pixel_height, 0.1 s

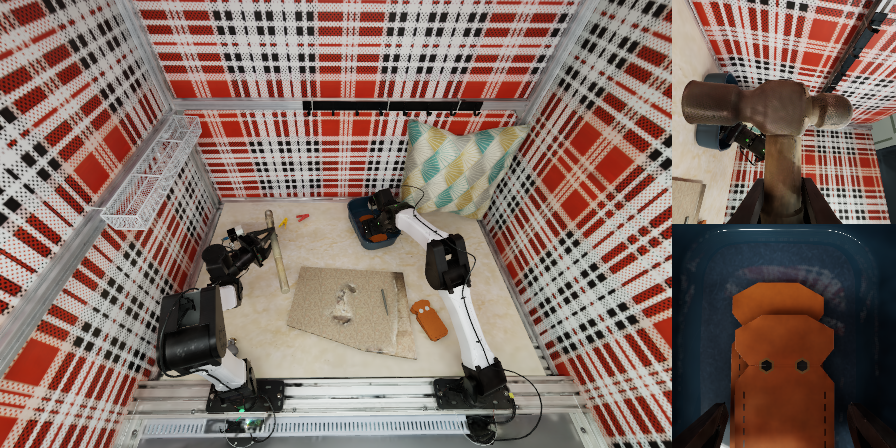R 169 860 700, -14 89 44, 95 -1 32, 79. L -188 661 516, 64 -2 77, -7 -100 4, 21. Camera 884, 1 76 64, 100 -1 0

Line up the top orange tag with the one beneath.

R376229023500500500495 L272234222500500500479
